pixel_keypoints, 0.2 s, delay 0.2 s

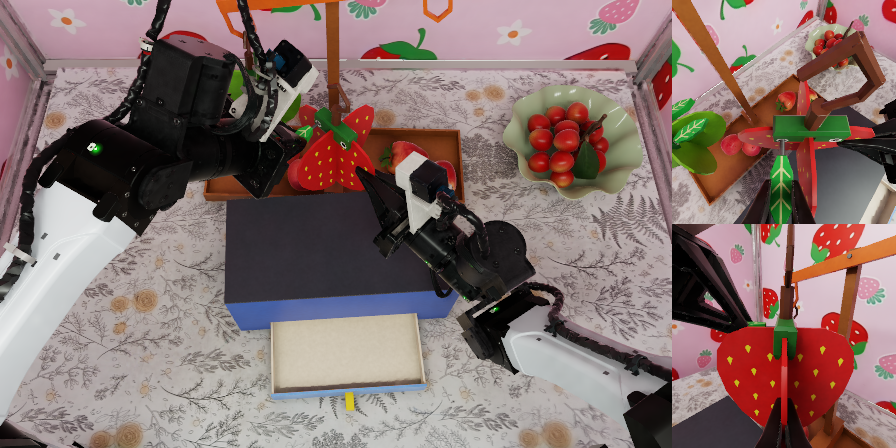R 37 -59 691, -70 -69 20, 71 -64 29, 3. L -52 -96 656, 55 -18 82, 69 65 -32, 15. Camera 867, -1 -43 -90

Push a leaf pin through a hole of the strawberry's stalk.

R603529500525434501536421499 L389379505468377508456362501
